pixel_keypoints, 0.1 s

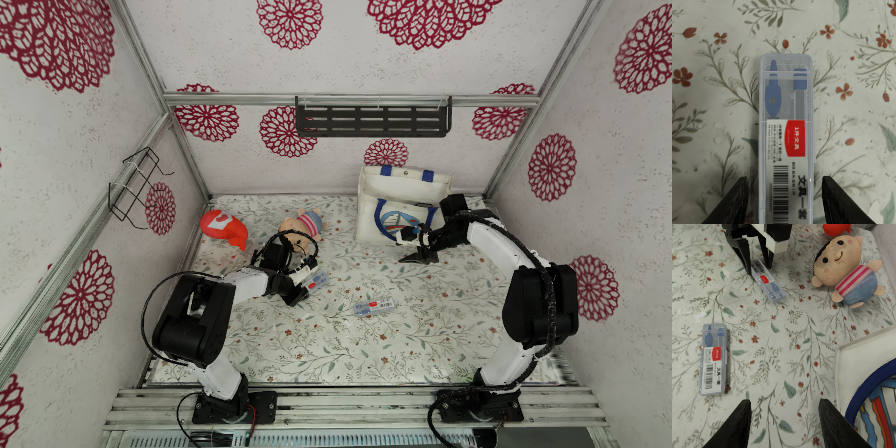R 191 79 862, -76 33 56, -5 -89 46, 49. L -112 208 947, 38 32 87, 63 60 -50, 51. Camera 886, 0 -64 -77

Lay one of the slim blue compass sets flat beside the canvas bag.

R606537510567573487562534492 L444590500470608503459588498
